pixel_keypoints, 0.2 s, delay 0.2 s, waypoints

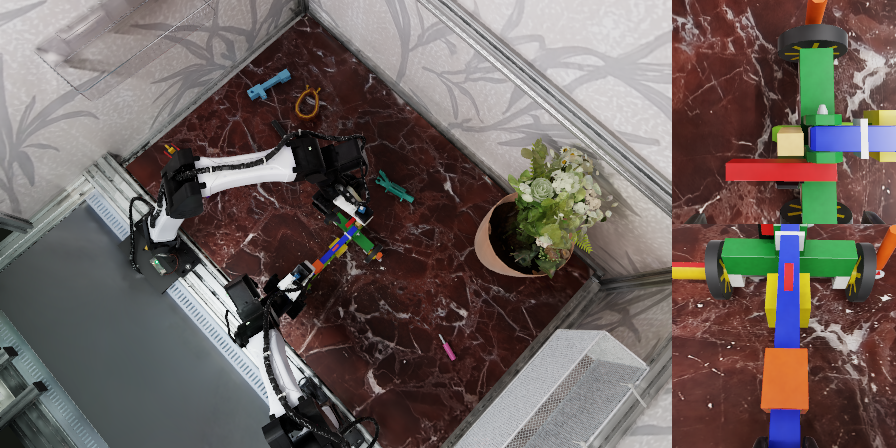R -75 132 1069, 54 -43 73, 73 67 -14, 14. L 29 -38 1076, 37 48 79, -70 71 -11, 71. Camera 1166, 0 -21 -98

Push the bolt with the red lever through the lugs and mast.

R438621506466576505473587506 L493436501500496501524460500
